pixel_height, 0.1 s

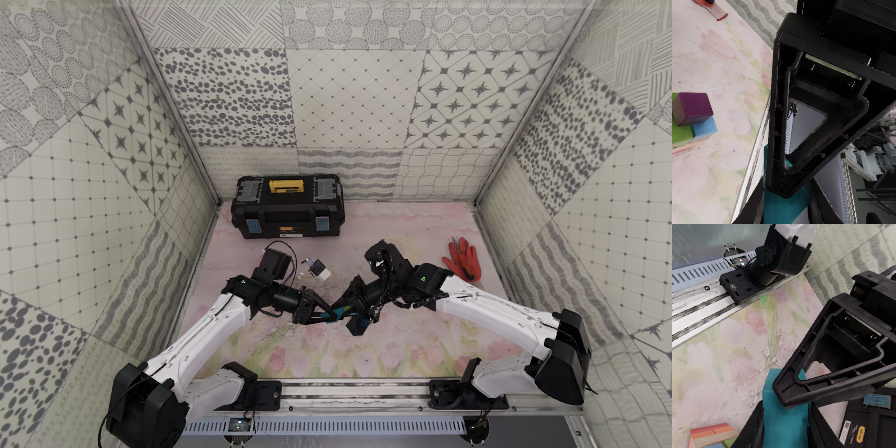R 11 667 265, -80 58 -16, -56 -61 56, 29. L -11 670 258, 92 35 -20, 14 -73 -67, 27. Camera 903, 0 78 63, 100 -1 0

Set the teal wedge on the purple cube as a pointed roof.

R339311236500500500489 L330315232500500500495
